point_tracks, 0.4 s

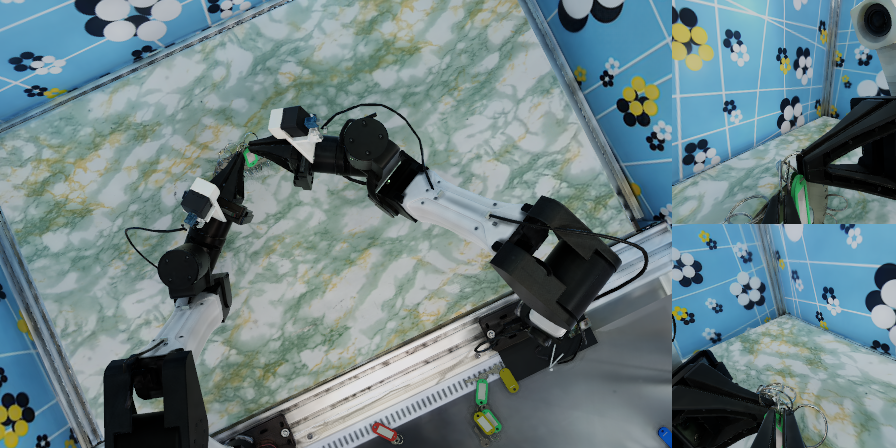R -121 -118 649, -99 -11 8, 12 -96 24, 3. L -155 -101 666, 41 -91 -10, 91 41 -3, 2. Camera 815, 0 -4 -100
0: (334.8, 155.3, 0.639)
1: (256.8, 155.0, 0.646)
2: (259.3, 141.3, 0.651)
10: (210.1, 229.2, 0.678)
11: (244.8, 163.5, 0.666)
12: (232.4, 158.0, 0.666)

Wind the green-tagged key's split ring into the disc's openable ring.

0: (334.0, 161.9, 0.631)
1: (255.4, 153.4, 0.637)
2: (258.8, 142.0, 0.643)
10: (210.4, 229.2, 0.678)
11: (245.0, 163.6, 0.667)
12: (233.7, 158.4, 0.668)
